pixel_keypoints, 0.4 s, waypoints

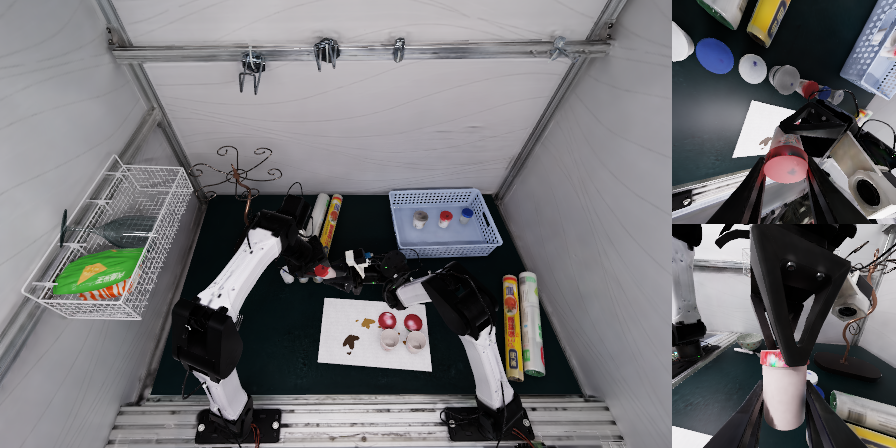R -22 140 862, -99 0 -12, -6 -82 57, 36. L -41 118 829, 46 48 75, 82 -55 -15, 42. Camera 905, -1 -62 -78

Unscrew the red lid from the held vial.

R534574501493584505492564497 L455532479489552483474570479
